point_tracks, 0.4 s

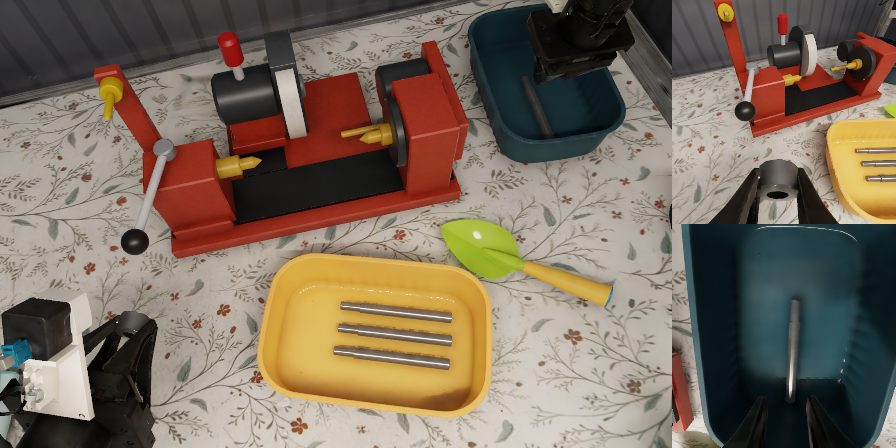R 277 -193 678, 2 29 96, 98 -18 3, 32. L -180 96 465, 18 -64 75, 98 10 -14, 28. Camera 625, -8 -47 -88
0: (594.7, 8.9, 0.563)
1: (533.4, 76.2, 0.677)
2: (572.6, 69.2, 0.679)
10: (51.5, 468.4, 0.375)
11: (156.4, 337.7, 0.462)
12: (105.2, 330.3, 0.469)

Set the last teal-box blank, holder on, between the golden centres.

0: (598.8, 7.2, 0.567)
1: (538.8, 74.0, 0.681)
2: (578.9, 67.1, 0.682)
10: (51.5, 468.4, 0.375)
11: (149.2, 336.7, 0.463)
12: (112.2, 331.4, 0.468)
